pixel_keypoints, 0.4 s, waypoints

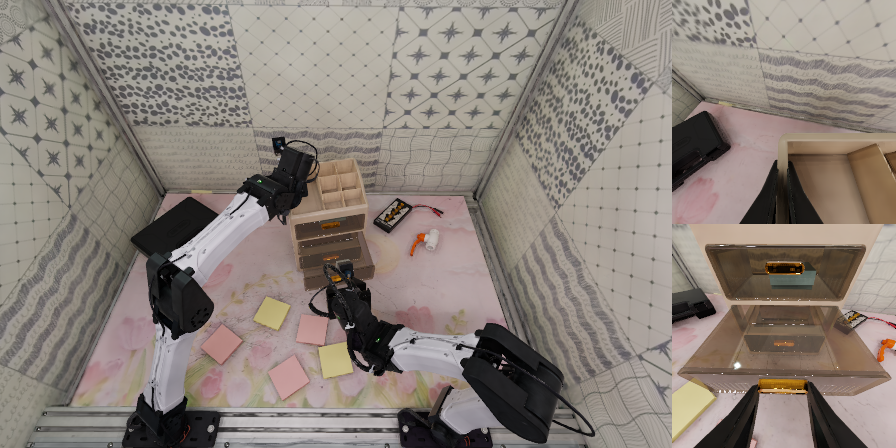R 14 146 833, -20 -49 85, 98 -16 14, 49. L -137 -118 872, -20 -32 93, 98 -16 15, 9. Camera 872, 1 -64 -77

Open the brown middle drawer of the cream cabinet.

R518641494502590500511588492 L452449498453433498445435499
